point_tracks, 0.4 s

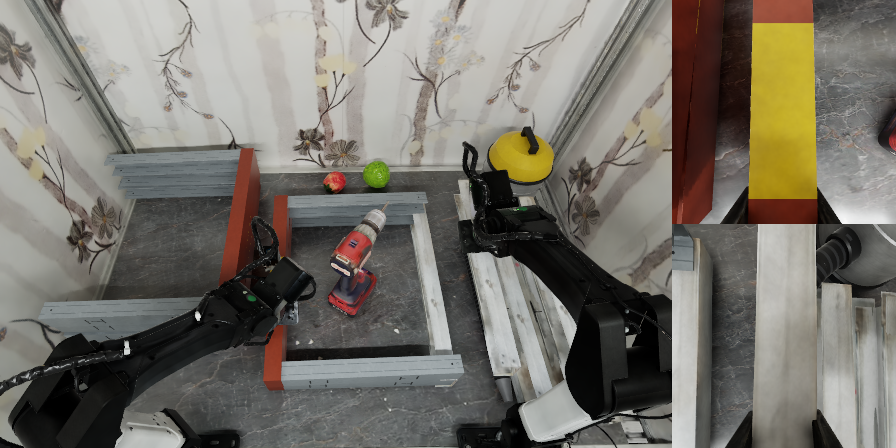R 308 29 876, 16 11 98, 98 -13 -15, 34. L -124 166 849, -2 9 100, 100 -3 2, 35. Camera 876, -1 -57 -82
0: (489.9, 232.5, 0.758)
1: (465.4, 238.9, 0.880)
2: (491.2, 235.7, 0.872)
10: (268.3, 310.0, 0.729)
11: (289.8, 302.3, 0.849)
12: (263.7, 303.2, 0.848)

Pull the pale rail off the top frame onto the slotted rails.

0: (536.8, 245.3, 0.719)
1: (507.6, 247.9, 0.839)
2: (517.3, 246.5, 0.838)
10: (270.2, 304.9, 0.705)
11: (297.7, 291.3, 0.826)
12: (259.0, 295.6, 0.824)
